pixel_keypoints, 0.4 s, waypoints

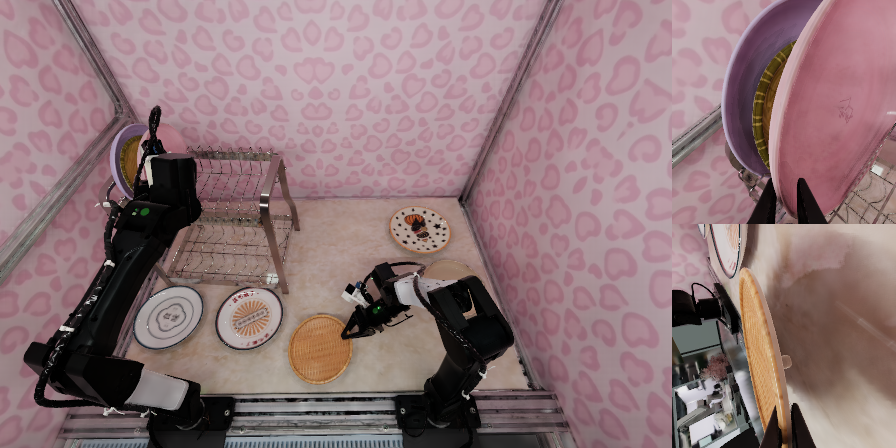R 28 304 826, -77 60 20, 50 39 77, 5. L -428 -84 688, -75 -30 59, 66 -27 70, 17. Camera 890, -1 -64 -77

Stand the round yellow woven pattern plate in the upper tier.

R545608448503642429505645423 L326482400320448419304454430
